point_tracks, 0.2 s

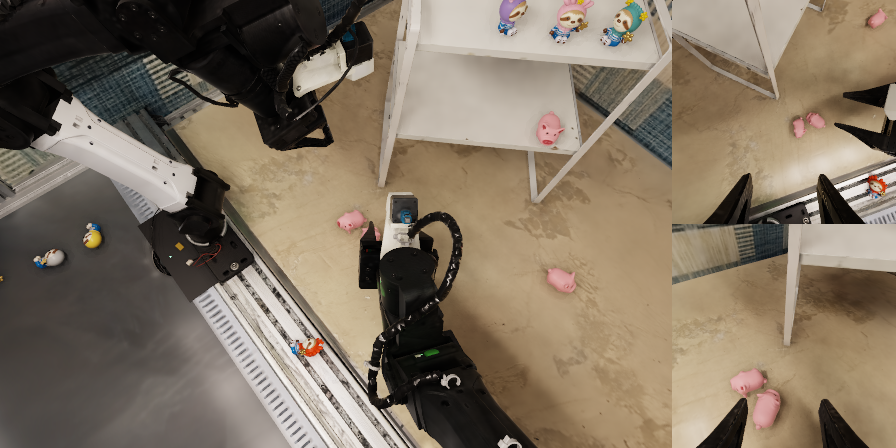R 81 9 641, -1 -65 76, 100 -1 1, 53. L -23 -124 537, 50 19 84, 33 86 -40, 44. Camera 700, 0 -42 -91
0: (400.8, 291.6, 0.549)
1: (365.9, 230.1, 0.641)
2: (415.2, 229.7, 0.641)
10: (254.3, 78.5, 0.436)
11: (326.1, 144.7, 0.525)
12: (309.8, 105.5, 0.550)

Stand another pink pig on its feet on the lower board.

0: (392.3, 304.0, 0.563)
1: (359.7, 241.5, 0.654)
2: (408.8, 242.2, 0.655)
10: (254.3, 78.6, 0.436)
11: (326.1, 144.8, 0.525)
12: (309.8, 105.5, 0.550)
